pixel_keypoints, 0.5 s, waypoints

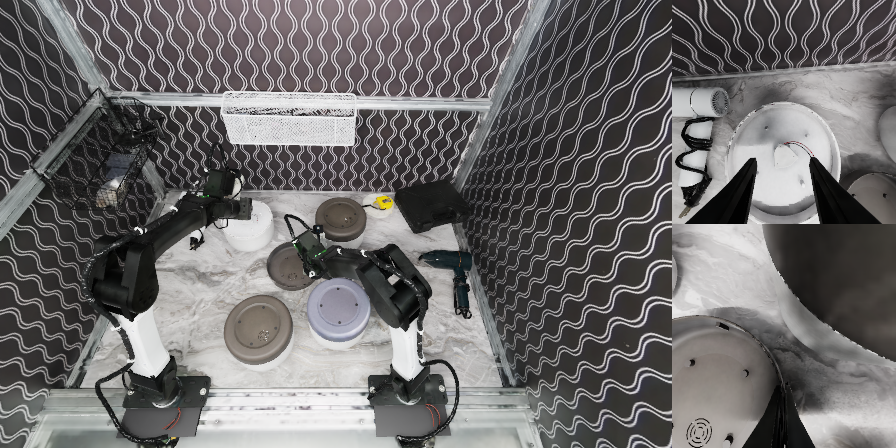R -53 123 998, -5 6 100, 100 -5 6, 4. L -303 -51 978, 6 -4 100, 100 8 -6, 53. Camera 885, 3 -62 -78

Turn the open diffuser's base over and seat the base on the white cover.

R483549463481546468486546467 L374492428414491420393469433
